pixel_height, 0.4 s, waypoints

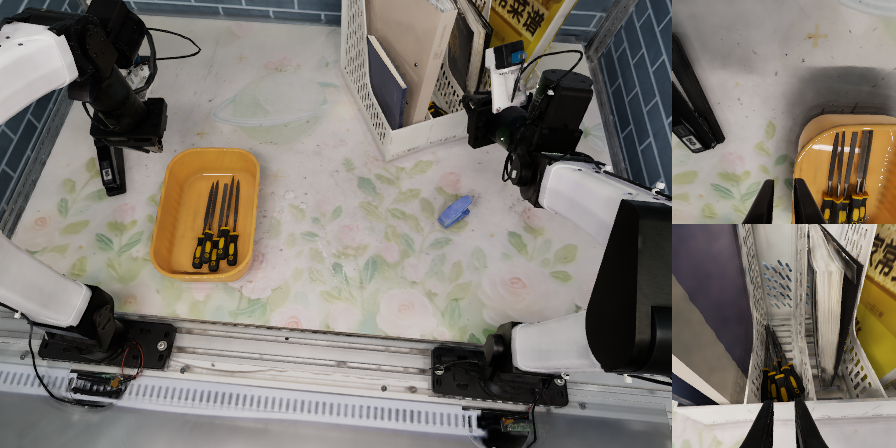R 230 555 495, -30 40 87, 95 1 32, 16. L -307 592 429, 0 99 12, 100 0 1, 17. Camera 710, 0 90 43, 100 0 0

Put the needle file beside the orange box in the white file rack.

R481107160489498497501 L151146118499500499499
